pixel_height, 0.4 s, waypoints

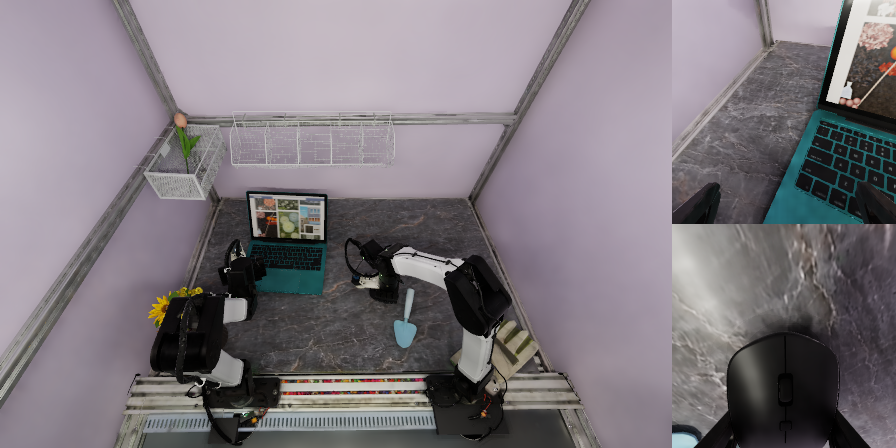R 174 872 407, 12 99 6, 22 -9 97, 60. L -322 811 491, -38 42 83, 92 9 38, 91. Camera 900, 0 78 63, 100 0 0

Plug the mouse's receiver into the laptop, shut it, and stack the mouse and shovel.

R377299028499503502460 L265267099475547500500
